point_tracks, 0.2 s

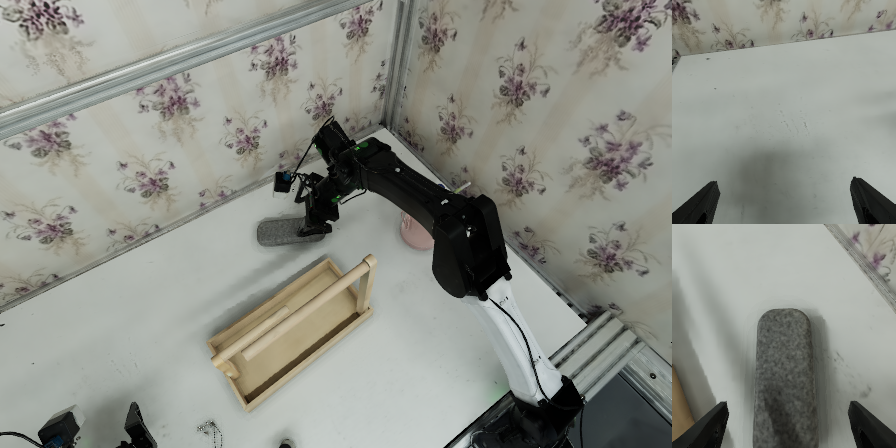R -79 -19 818, -64 47 60, -11 -83 54, 89. L -371 323 579, -43 -39 82, 89 -36 29, 96. Camera 758, 0 -53 -85
0: (335.2, 187.1, 0.746)
1: (302.3, 236.3, 0.788)
2: (299.7, 196.4, 0.848)
10: (94.0, 502.9, 0.481)
11: (140.9, 408.1, 0.596)
12: (62.9, 446.1, 0.563)

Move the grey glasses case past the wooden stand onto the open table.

0: (335.7, 187.8, 0.748)
1: (303.0, 236.7, 0.791)
2: (300.6, 197.4, 0.850)
